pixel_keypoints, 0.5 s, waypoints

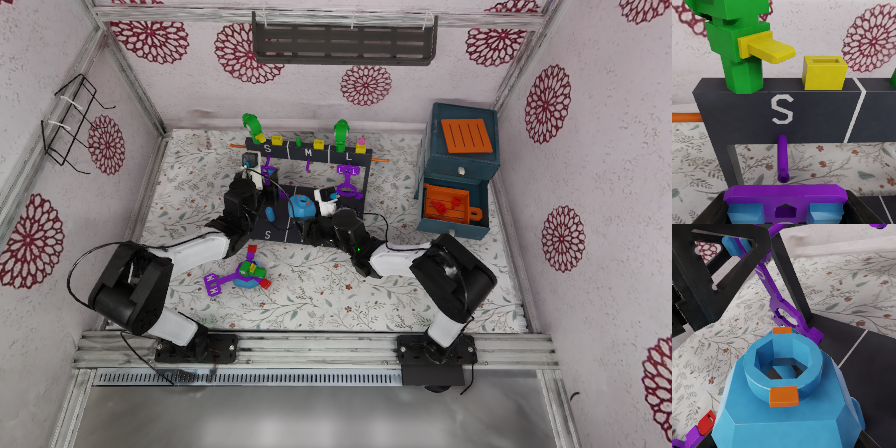R -80 -19 956, -72 -40 57, 70 -32 64, 65. L -194 -138 950, 13 -73 67, 99 12 -6, 64. Camera 972, 2 -48 -88

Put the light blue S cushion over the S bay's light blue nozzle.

R503518510466495527478488498 L415469499436423501420421497
